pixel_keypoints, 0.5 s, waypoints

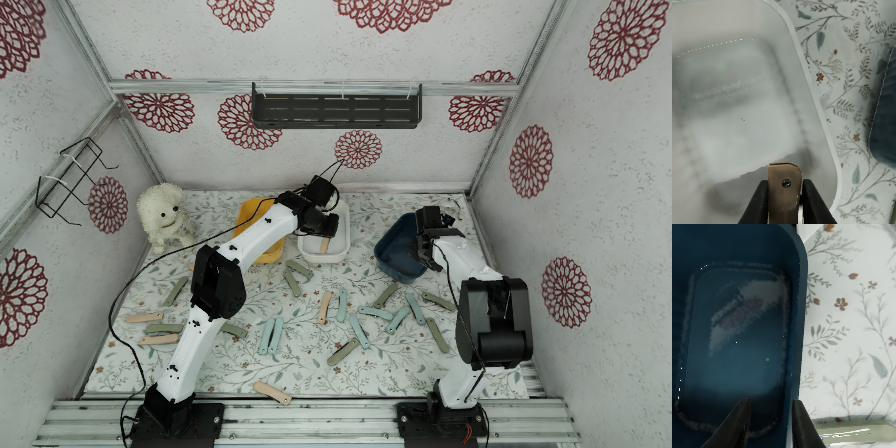R 264 94 937, 21 23 95, 81 51 -30, 31. L -21 19 979, 31 25 92, 92 14 -35, 22. Camera 879, 1 -64 -77

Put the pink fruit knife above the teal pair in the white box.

R596541496585540498604557494 L481490496499503501493502493
